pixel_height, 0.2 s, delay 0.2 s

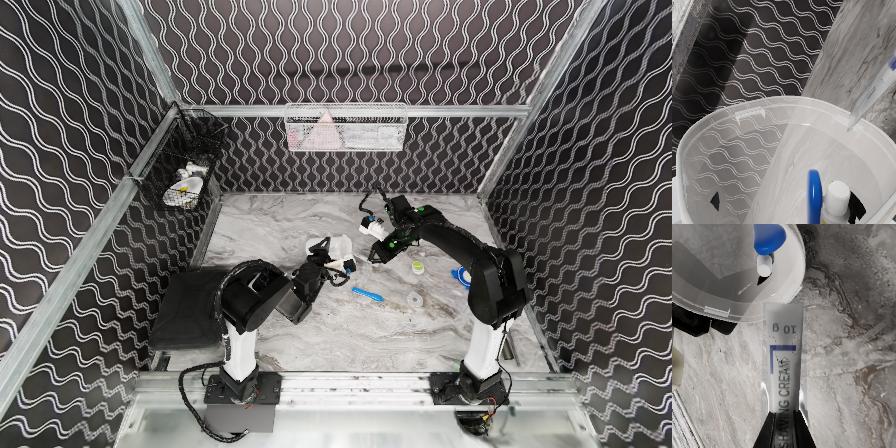R 116 759 466, -54 84 -3, 62 42 67, 9. L -10 773 515, 38 10 92, 41 87 -27, 76. Camera 886, 0 78 63, 100 0 0

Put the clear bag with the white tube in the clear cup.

R366255154507494515494 L330252096495498506493
